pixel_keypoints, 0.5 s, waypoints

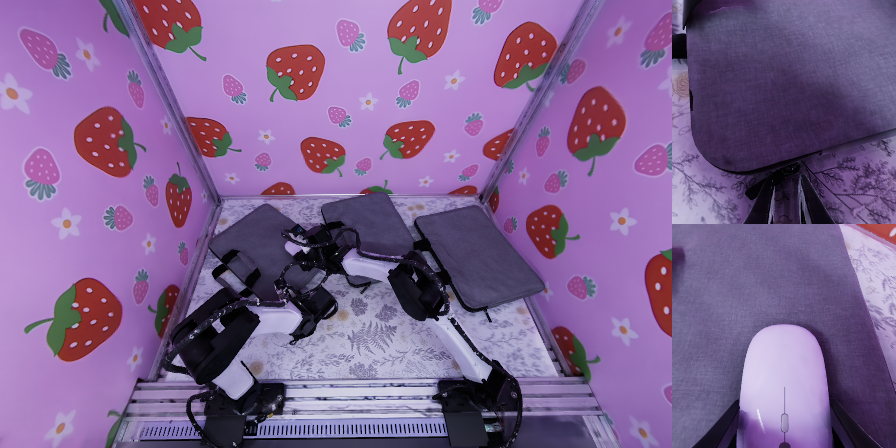R -122 101 999, -59 0 81, 66 -58 48, 58. L -148 264 902, -38 2 93, 83 -43 35, 18. Camera 879, -1 -64 -77

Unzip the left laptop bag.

R485550504460555508473538503 L456648487450626486443634489
